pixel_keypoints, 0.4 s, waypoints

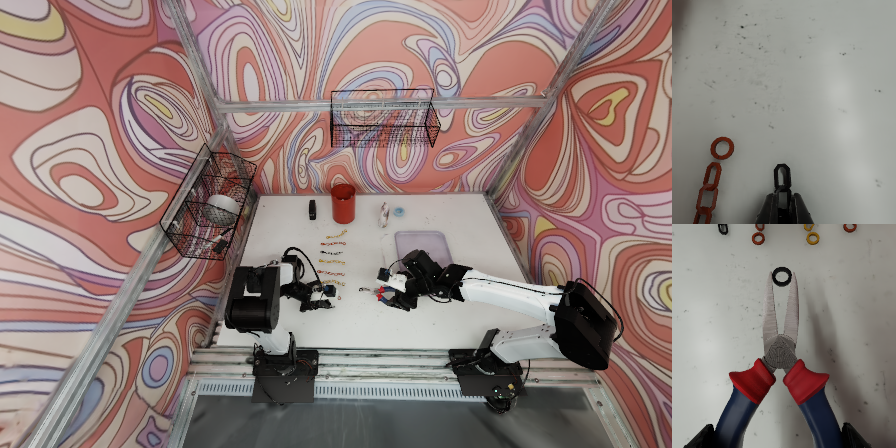R 182 235 828, -52 41 75, 28 -74 61, 67. L -30 286 885, 72 52 46, -16 77 -62, 9. Camera 880, -4 -63 -78

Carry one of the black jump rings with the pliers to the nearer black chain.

R563606507535634508539601500 L465601500491624504492617496
